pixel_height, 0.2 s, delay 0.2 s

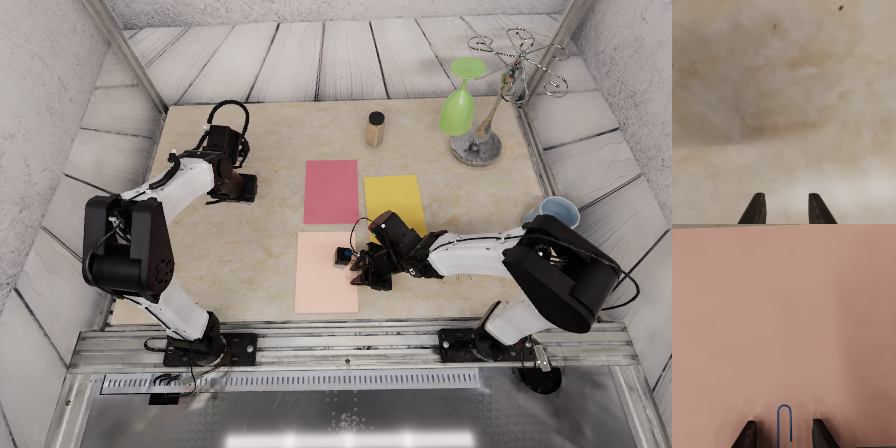R 29 811 288, -63 78 2, 3 0 100, 33. L -251 761 491, 4 94 33, 99 0 -12, 22. Camera 825, -2 88 47, 100 2 0

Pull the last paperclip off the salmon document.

R359278007499501497468
